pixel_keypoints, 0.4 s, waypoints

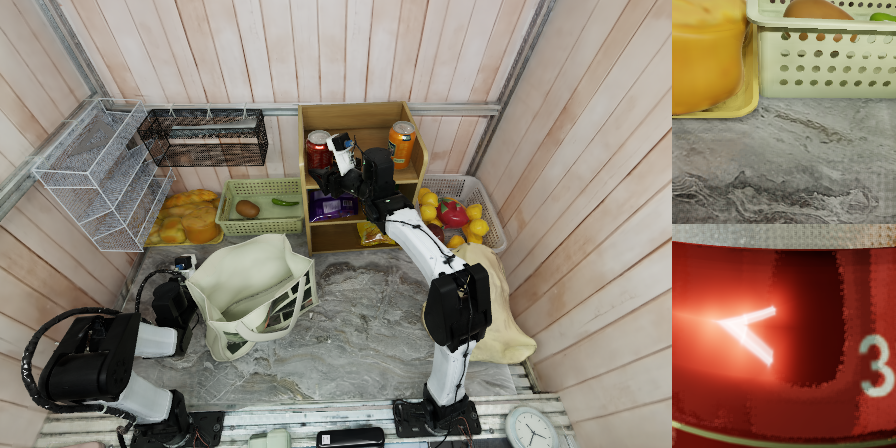R -36 -148 811, -75 -44 50, 66 -56 50, 66. L -379 139 916, 5 -56 83, 100 -2 -8, 93. Camera 879, 0 -64 -77

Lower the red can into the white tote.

R529434460481418463501396459 L353618500
